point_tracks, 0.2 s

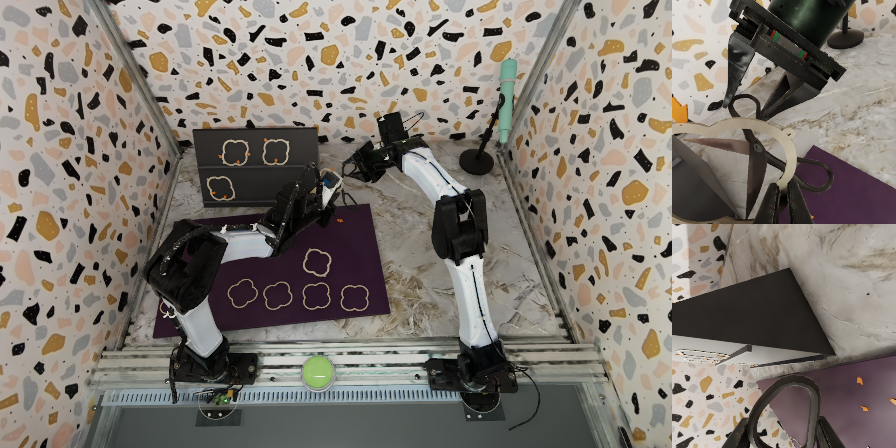R 41 -162 1049, -68 10 73, 48 81 33, 39. L -5 -78 975, 60 -44 67, 72 66 -21, 5. Camera 928, -2 -57 -82
0: (382.0, 158.7, 0.961)
1: (345.5, 159.4, 1.039)
2: (354.9, 176.8, 1.059)
10: (305.1, 214.0, 0.895)
11: (337.6, 198.1, 0.972)
12: (330.9, 192.1, 0.977)

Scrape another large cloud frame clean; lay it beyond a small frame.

0: (383.9, 159.2, 0.966)
1: (355.1, 164.9, 1.063)
2: (358.3, 170.8, 1.068)
10: (303.9, 218.5, 0.906)
11: (333.0, 205.2, 0.995)
12: (327.7, 200.6, 0.999)
